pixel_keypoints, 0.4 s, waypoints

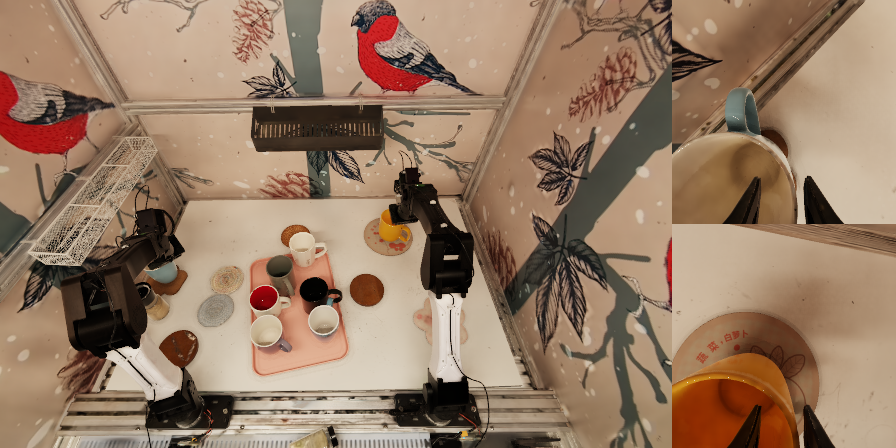R 228 -16 1049, 3 27 96, 99 -15 1, 29. L -534 100 944, -37 23 90, 74 -51 44, 29. Camera 877, -1 -65 -76

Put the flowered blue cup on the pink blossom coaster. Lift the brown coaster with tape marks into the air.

R576460442559481449577476449 L322530437339534447319550441
